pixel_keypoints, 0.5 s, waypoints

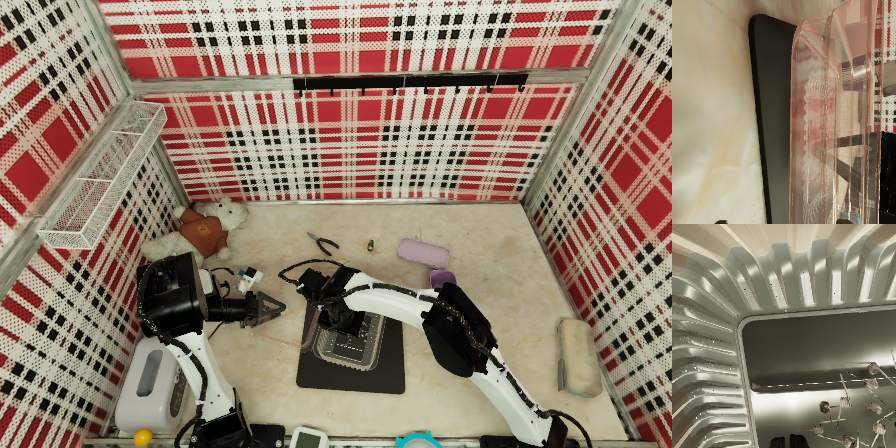R 19 271 931, 7 56 82, 94 25 -25, 4. L -152 226 940, 92 11 38, 38 -53 -76, 48. Camera 899, -3 -66 -75

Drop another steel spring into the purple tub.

R506610443507638447514641449 L395628500446622500439636500
